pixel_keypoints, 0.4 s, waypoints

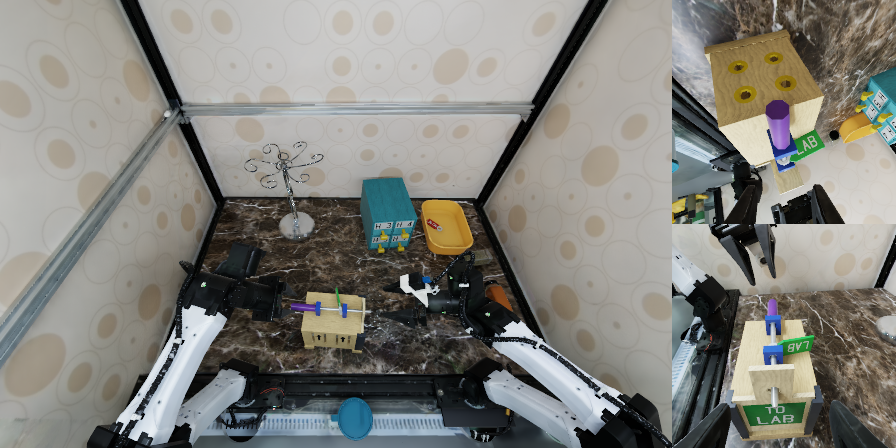R 133 196 702, -96 8 28, 13 -75 65, 66. L -114 197 697, 54 34 77, 8 -93 35, 35. Camera 883, 1 -65 -76

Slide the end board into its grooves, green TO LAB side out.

R602616501552642500551598495 L418607497456600499452637495
